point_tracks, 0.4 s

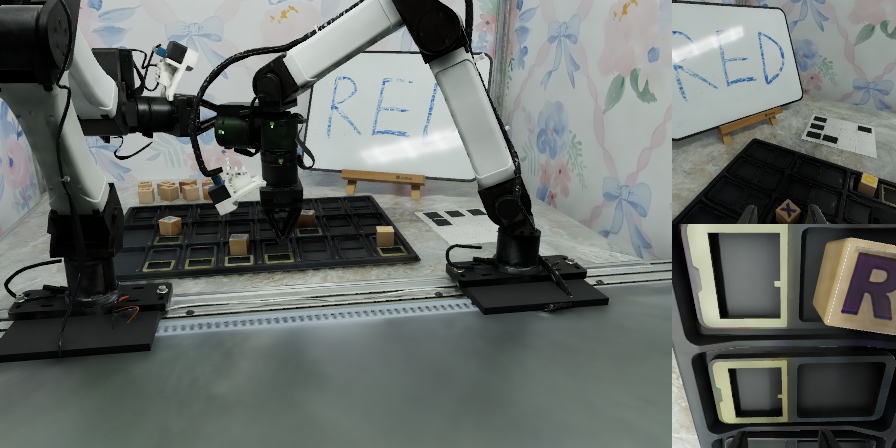R -90 15 962, 0 94 33, -16 -33 93, 36. L -198 -189 991, 85 -11 51, 53 22 -82, 27. Camera 373, 0 -95 -32
0: (279.9, 162.3, 0.923)
1: (283.0, 238.7, 0.936)
2: (280.7, 227.2, 0.988)
10: (149.7, 115.1, 0.929)
11: (225.7, 115.2, 0.972)
12: (215.9, 113.5, 1.010)

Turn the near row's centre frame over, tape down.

0: (274.8, 179.7, 0.935)
1: (278.2, 254.7, 0.948)
2: (276.0, 242.7, 1.001)
10: (149.7, 115.0, 0.929)
11: (225.7, 115.1, 0.972)
12: (215.9, 113.4, 1.010)
